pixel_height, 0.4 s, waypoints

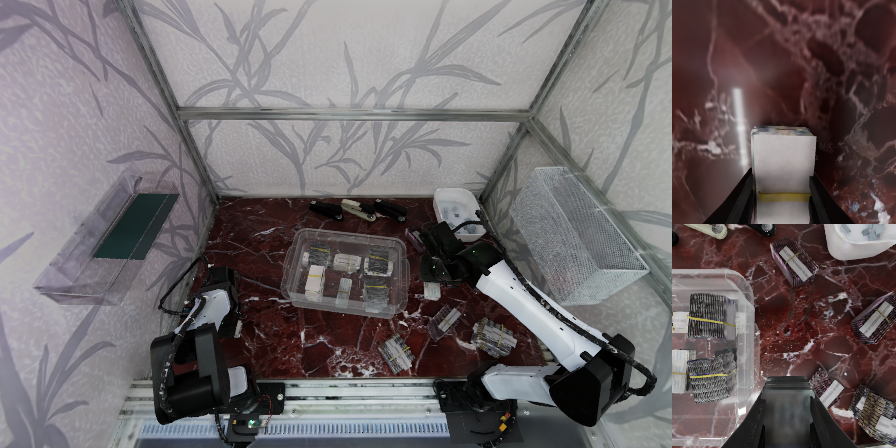R 273 696 400, 6 88 46, 99 0 -13, 31. L -327 866 300, -29 96 1, 4 0 100, 45. Camera 883, 1 77 63, 100 -1 0

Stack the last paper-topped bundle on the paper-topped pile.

R431271187499500500491 L224327034500501501455
